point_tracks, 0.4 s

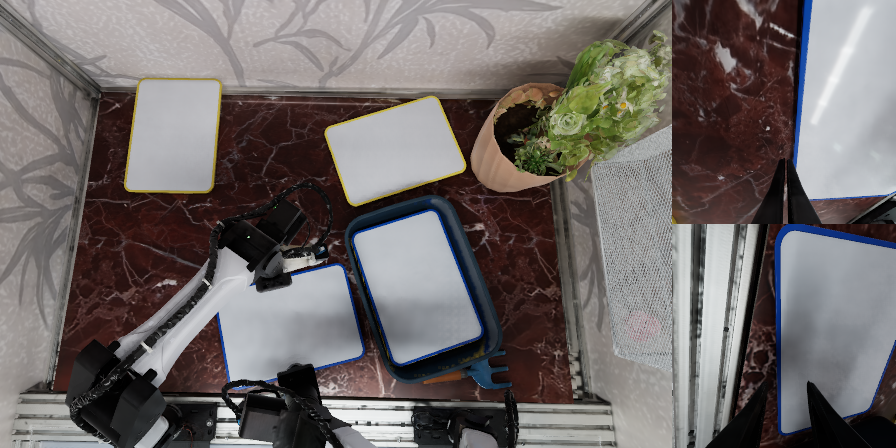R -77 309 729, -18 -1 98, -22 -97 -5, 40. L -128 97 779, 0 26 97, 23 94 -26, 0. Camera 828, 0 -20 -98
0: (303.3, 408.1, 0.611)
1: (301.3, 392.2, 0.730)
2: (294.4, 363.5, 0.728)
10: (265.8, 260.1, 0.663)
11: (277.1, 273.9, 0.776)
12: (275.4, 264.9, 0.782)

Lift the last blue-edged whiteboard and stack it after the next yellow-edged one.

0: (303.1, 400.5, 0.633)
1: (302.0, 388.9, 0.751)
2: (295.5, 360.5, 0.751)
10: (267.3, 261.7, 0.684)
11: (278.1, 274.7, 0.797)
12: (276.3, 265.9, 0.802)
